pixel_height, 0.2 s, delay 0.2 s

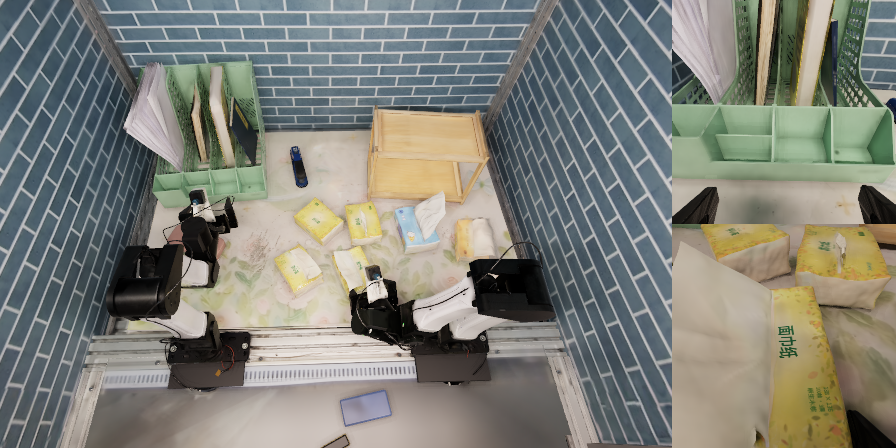R 96 932 347, -30 51 81, 95 3 33, 81. L -335 848 553, -14 21 97, 99 -2 14, 93. Camera 966, 1 86 50, 100 -2 0

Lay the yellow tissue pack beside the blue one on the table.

R368286030501500495501 L211204118
